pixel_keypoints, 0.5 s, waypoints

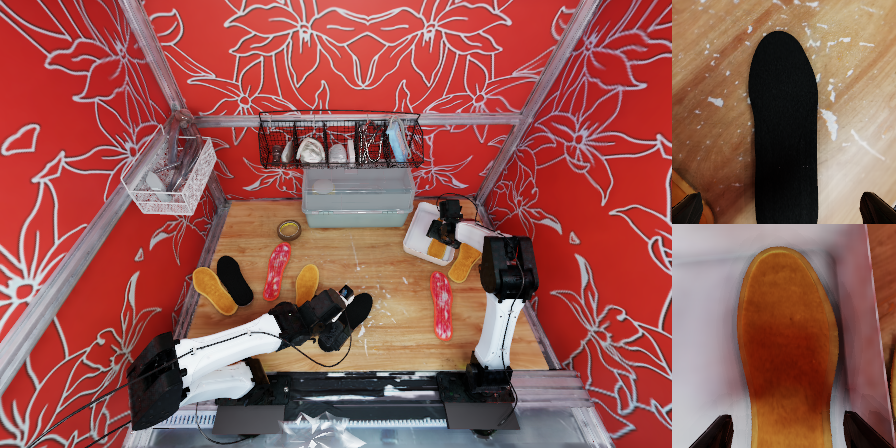R 415 47 1063, 21 14 97, 88 40 -25, 68. L -2 282 796, 38 25 89, 70 54 -46, 95. Camera 886, 0 -64 -77

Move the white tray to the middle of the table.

R627502423610505427625515437 L482649492513666495485625493
